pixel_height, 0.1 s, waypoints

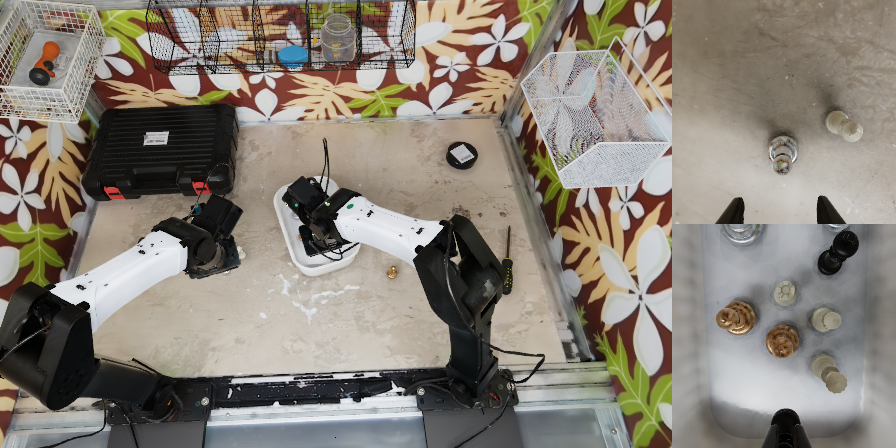R -35 825 427, -10 95 30, 95 -1 32, 9. L -265 824 377, -11 95 30, 95 1 33, 39. Camera 899, -1 87 50, 100 1 0

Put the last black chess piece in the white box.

R323246043501500501491 L222262051500501500501
